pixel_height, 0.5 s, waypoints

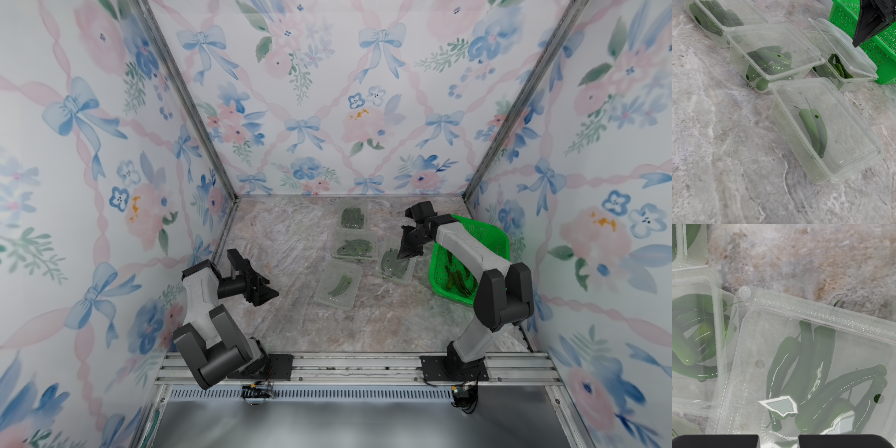R 227 782 461, -30 91 29, 94 34 -10, 0. L -218 758 331, 80 41 44, 59 -38 -71, 74. Camera 886, 0 78 62, 100 1 0

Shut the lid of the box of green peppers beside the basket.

R393251101514503502500 L271289128500500500499
